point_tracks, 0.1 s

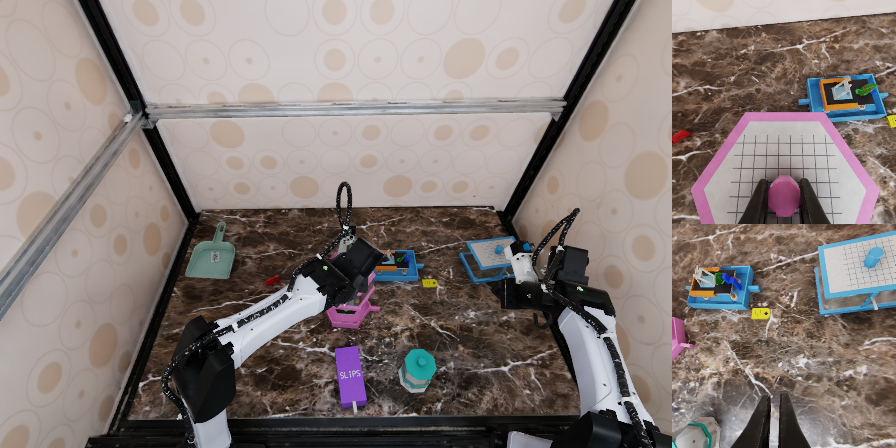R 388 157 812, -21 8 97, 98 4 21, 8. L 28 115 850, 6 -5 100, 100 7 -6, 20. Camera 907, -1 -67 -74
0: (537.9, 296.1, 0.695)
1: (493.1, 289.6, 0.809)
2: (503.3, 289.6, 0.815)
10: (345.5, 280.2, 0.731)
11: (355.1, 270.6, 0.849)
12: (339.3, 269.3, 0.852)

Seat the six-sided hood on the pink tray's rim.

0: (537.8, 296.0, 0.695)
1: (493.0, 289.6, 0.809)
2: (503.2, 289.6, 0.815)
10: (345.2, 285.3, 0.745)
11: (350.9, 275.1, 0.865)
12: (343.1, 274.4, 0.866)
